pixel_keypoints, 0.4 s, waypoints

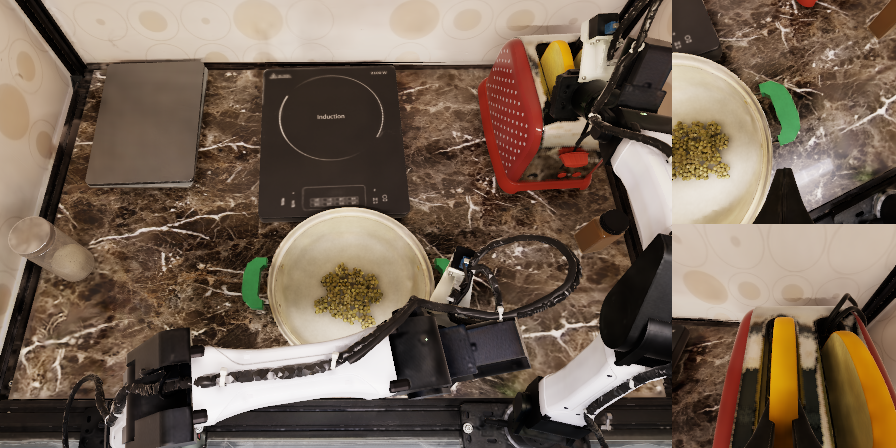R 385 -242 793, -2 -55 83, 100 -4 0, 11. L 159 130 698, 29 -14 95, 92 33 -23, 0. Camera 847, -1 -40 -92

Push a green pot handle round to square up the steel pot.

R761326503718290503733289503 L600677502614634501601627501
